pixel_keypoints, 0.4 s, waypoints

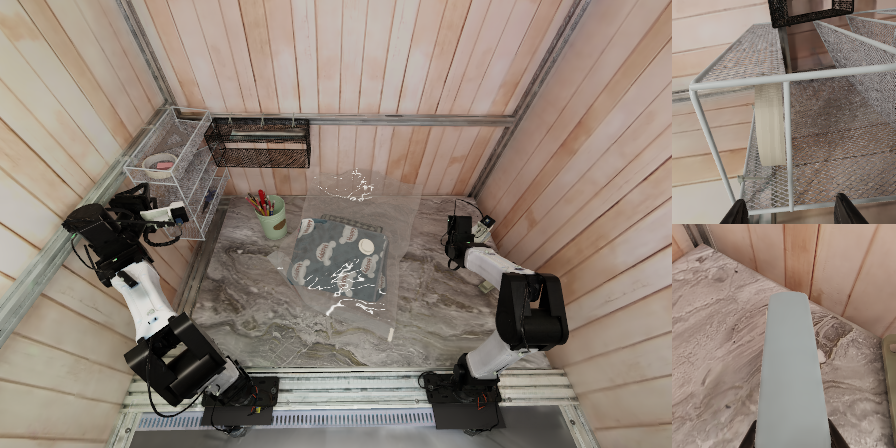R 462 68 931, 63 -3 78, 61 63 -47, 32. L -480 -77 696, -8 -74 67, -12 67 73, 46. Camera 881, 1 -63 -78

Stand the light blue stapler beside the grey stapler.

R627537513636528500646540502 L293507500317467496309442504
